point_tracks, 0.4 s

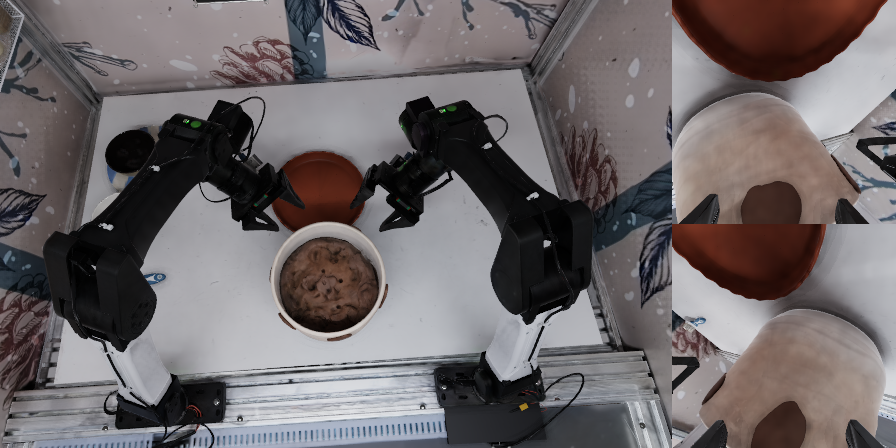R 64 -17 751, -61 56 56, 77 57 27, 67. L -93 -17 748, 63 47 61, 74 -60 -30, 67. Camera 840, -1 -36 -93
0: (416.5, 174.7, 0.683)
1: (352.6, 201.1, 0.739)
2: (387.3, 227.9, 0.763)
10: (235.6, 180.4, 0.674)
11: (302.8, 200.2, 0.735)
12: (270.1, 228.7, 0.761)

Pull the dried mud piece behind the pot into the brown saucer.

0: (415.6, 175.0, 0.681)
1: (350.9, 201.4, 0.734)
2: (386.1, 228.8, 0.759)
10: (234.8, 180.4, 0.670)
11: (302.9, 200.6, 0.729)
12: (269.9, 229.7, 0.755)
